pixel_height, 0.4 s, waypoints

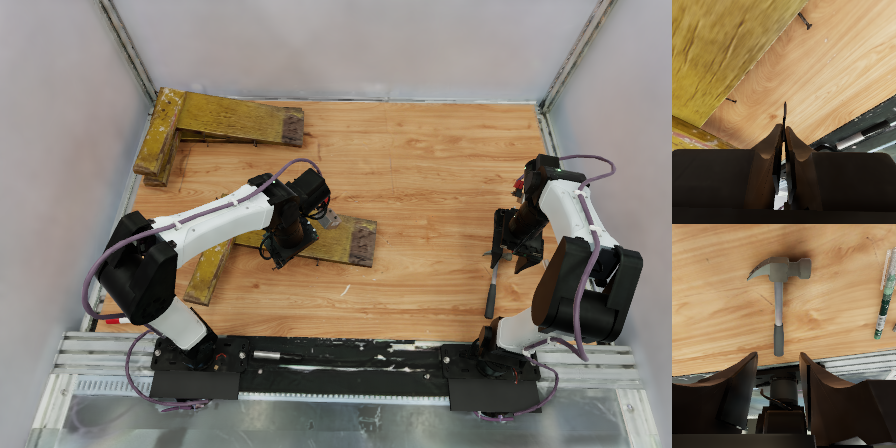R 364 850 366, -1 100 -2, 96 0 -28, 45. L -124 847 370, 5 100 5, 58 1 -82, 2. Camera 934, -1 88 48, 100 1 0

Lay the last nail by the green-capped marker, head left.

R506263084500500500501 L195250104499542499498
